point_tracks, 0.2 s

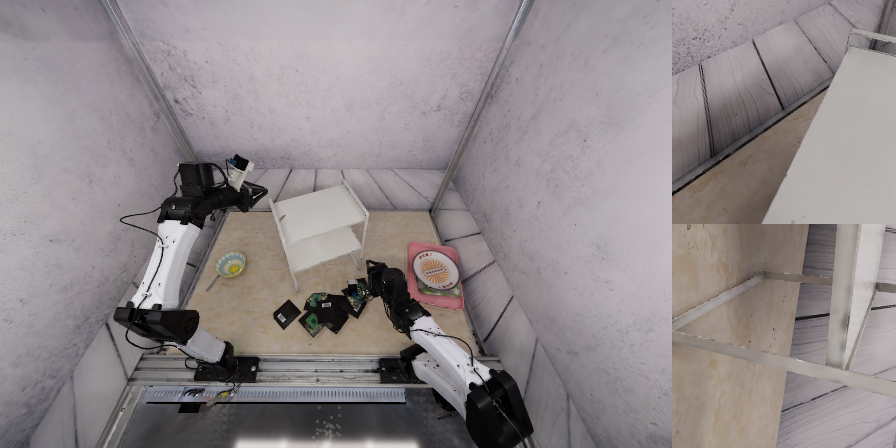R 125 165 825, -30 -37 88, -14 -89 -43, 50. L -233 -106 708, 64 -27 72, 73 49 -47, 12. Camera 893, 0 -66 -75
0: (386.2, 289.7, 0.720)
1: (370.7, 276.6, 0.840)
2: (369.2, 261.2, 0.810)
10: (223.9, 197.5, 0.622)
11: (265.0, 192.6, 0.700)
12: (259.0, 188.3, 0.715)

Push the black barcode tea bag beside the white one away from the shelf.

0: (387.7, 290.0, 0.714)
1: (370.8, 276.5, 0.833)
2: (369.0, 261.3, 0.801)
10: (217.1, 198.2, 0.601)
11: (260.4, 192.9, 0.678)
12: (254.5, 188.2, 0.693)
